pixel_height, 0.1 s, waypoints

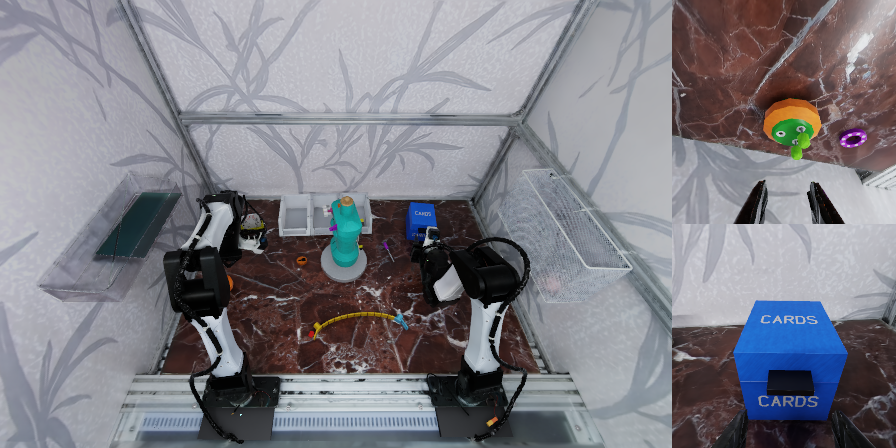R 327 806 590, 11 15 98, 99 0 -11, 52. L -340 751 462, -28 95 -12, 35 -1 -94, 24. Camera 887, 1 77 63, 100 -1 0

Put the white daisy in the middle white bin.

R424239082500500500501 L241251176510505463499
